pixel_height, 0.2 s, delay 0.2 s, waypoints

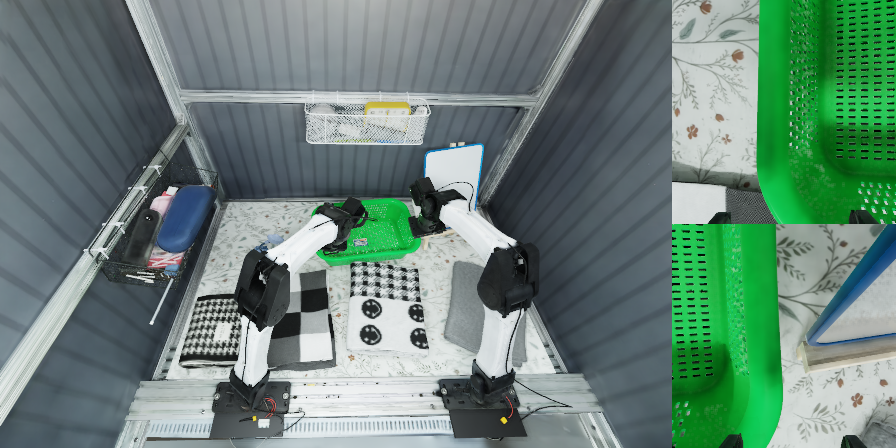R 302 720 590, 18 91 37, 97 -23 10, 43. L -33 720 535, -26 87 43, 96 22 15, 50. Camera 864, 1 76 65, 100 -1 0

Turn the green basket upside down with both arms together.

R421233135491499497499 L322245133485499504499
